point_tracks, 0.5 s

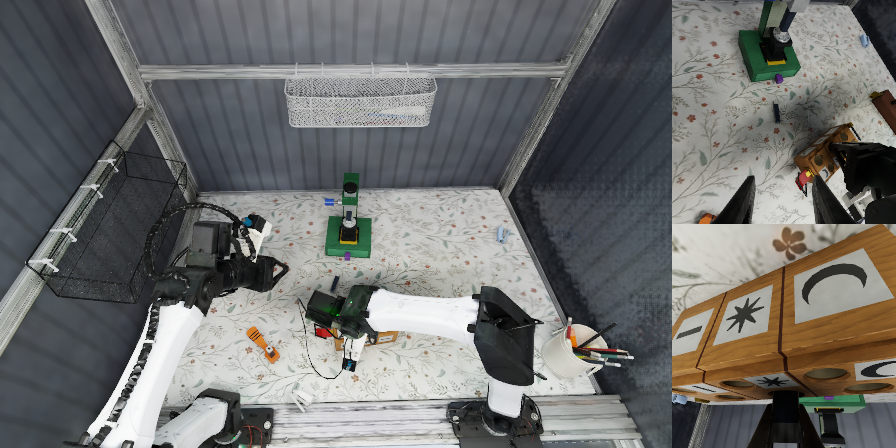R 65 234 829, 16 19 97, -96 -19 20, 17. L -134 99 730, 54 2 84, 84 8 -54, 39. Camera 880, -1 -63 -77
0: (356.9, 320.9, 0.712)
1: (368.7, 317.9, 0.825)
2: (354.5, 314.3, 0.832)
10: (233.2, 273.8, 0.629)
11: (286.2, 270.1, 0.714)
12: (266.6, 266.0, 0.746)

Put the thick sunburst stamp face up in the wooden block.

0: (357.1, 321.4, 0.713)
1: (371.1, 318.9, 0.825)
2: (351.3, 313.5, 0.834)
10: (252.7, 276.6, 0.658)
11: (298.9, 274.6, 0.749)
12: (278.8, 269.9, 0.777)
